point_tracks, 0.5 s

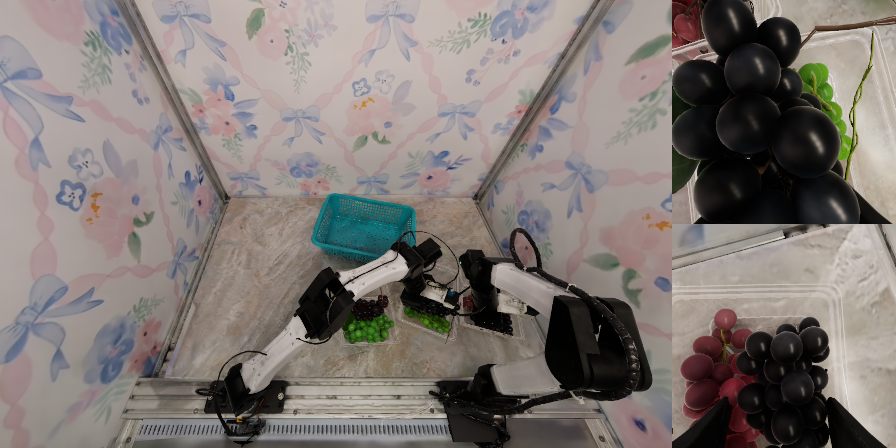R 467 280 736, 47 68 57, -33 73 -60, 68. L 277 249 760, 46 73 50, -54 68 -50, 57. Camera 797, 0 -63 -78
0: (485.0, 296.3, 0.668)
1: (489.1, 303.0, 0.762)
2: (490.6, 330.7, 0.710)
10: (412.7, 279.8, 0.700)
11: (420.0, 314.1, 0.741)
12: (428.7, 293.4, 0.779)

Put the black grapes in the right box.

0: (492.4, 288.8, 0.632)
1: (494.4, 294.4, 0.732)
2: (496.7, 326.6, 0.674)
10: (413.9, 270.3, 0.657)
11: (421.5, 308.0, 0.698)
12: (431.4, 283.0, 0.741)
